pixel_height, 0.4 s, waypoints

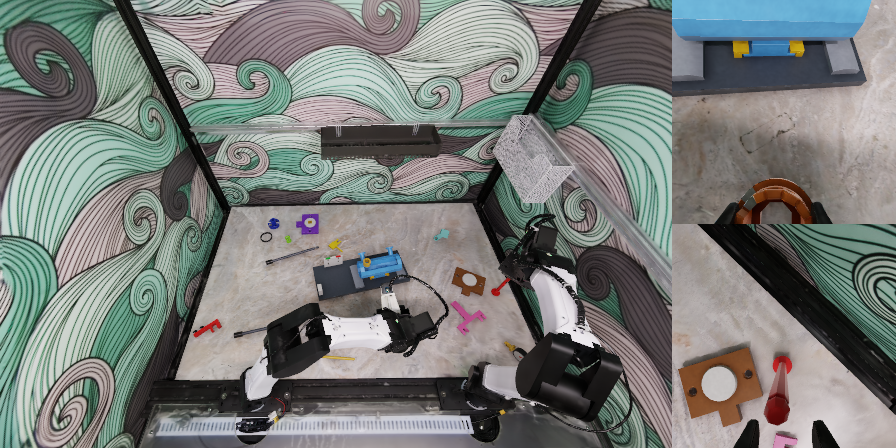R 524 733 403, 35 86 36, 71 1 -71, 30. L 150 835 338, 6 69 72, 98 -17 8, 41. Camera 905, -2 77 64, 100 2 0

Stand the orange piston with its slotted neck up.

R518274172500501499501 L387314051500500518493
